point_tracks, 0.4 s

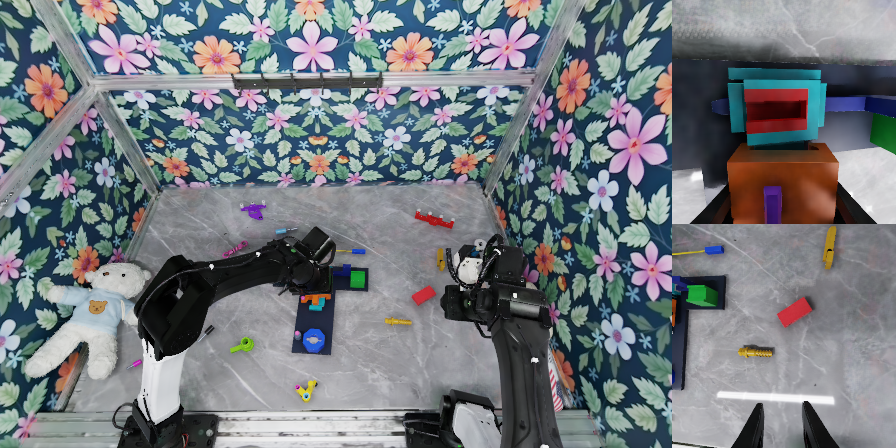R 247 170 757, -17 19 97, 98 12 15, 27. L -46 171 946, 23 40 88, 97 -8 -22, 60. Camera 883, -1 -62 -78
0: (482.4, 304.7, 0.641)
1: (440.3, 301.8, 0.753)
2: (460.7, 303.6, 0.761)
10: (305.0, 275.0, 0.839)
11: (333.2, 286.6, 0.937)
12: (304.7, 287.8, 0.954)

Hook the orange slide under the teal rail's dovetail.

0: (482.4, 304.7, 0.641)
1: (440.4, 301.7, 0.753)
2: (460.6, 303.4, 0.760)
10: (311.8, 275.5, 0.839)
11: (332.7, 287.3, 0.944)
12: (307.5, 287.1, 0.953)
